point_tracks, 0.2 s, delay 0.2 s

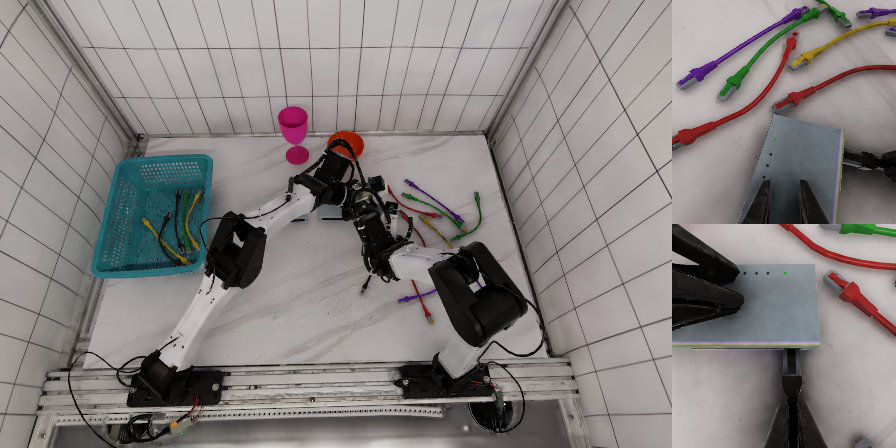R 130 42 999, 14 -19 97, 98 18 -11, 5. L 104 -43 1026, 79 26 55, 4 88 -47, 16. Camera 915, 1 -48 -88
0: (382.9, 251.1, 0.882)
1: (379.0, 238.6, 1.000)
2: (388.3, 240.4, 0.997)
10: (339.3, 195.7, 0.960)
11: (373.7, 214.4, 1.017)
12: (372.6, 203.2, 1.035)

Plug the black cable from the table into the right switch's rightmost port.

0: (383.4, 247.4, 0.887)
1: (380.6, 235.4, 1.005)
2: (387.9, 236.7, 1.002)
10: (339.1, 198.0, 0.965)
11: (372.4, 217.1, 1.025)
12: (371.2, 206.1, 1.043)
